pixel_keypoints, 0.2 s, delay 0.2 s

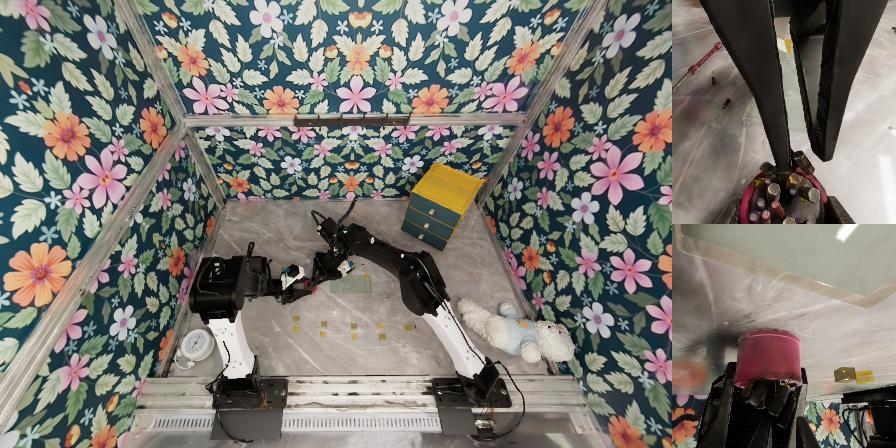R -71 193 927, -57 71 42, 44 69 -58, 14. L -100 217 954, 92 6 39, 22 75 -62, 45. Camera 906, -1 -63 -78

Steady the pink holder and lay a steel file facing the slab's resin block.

R498552501476582498479591504 L437594500473603504470583497
